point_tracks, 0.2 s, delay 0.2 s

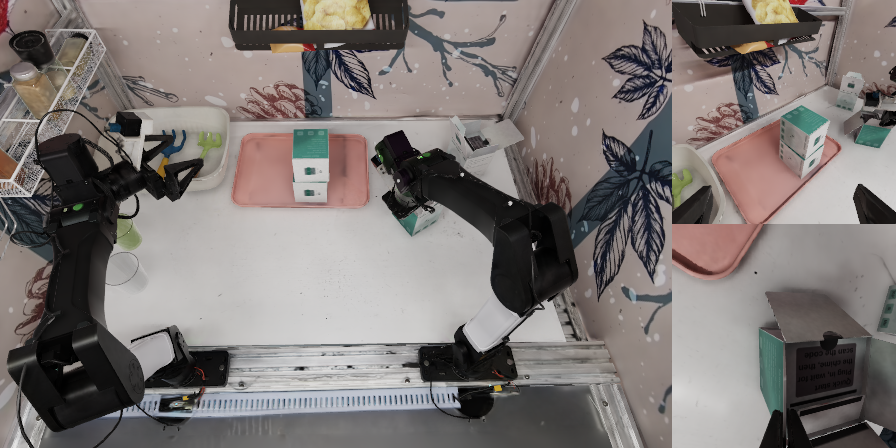R 169 -52 906, 15 14 98, 79 -61 -3, 1. L -292 -135 725, 66 -52 54, 74 56 -37, 88. Camera 867, 1 -53 -85
0: (409.5, 190.5, 0.789)
1: (403.8, 204.8, 0.906)
2: (411.1, 199.2, 0.906)
10: (120.2, 182.0, 0.660)
11: (199.0, 167.0, 0.705)
12: (164.8, 139.0, 0.745)

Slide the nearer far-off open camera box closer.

0: (400.2, 198.5, 0.766)
1: (397.7, 215.8, 0.881)
2: (406.1, 213.2, 0.879)
10: (120.1, 181.9, 0.660)
11: (199.1, 167.2, 0.705)
12: (164.7, 138.9, 0.745)
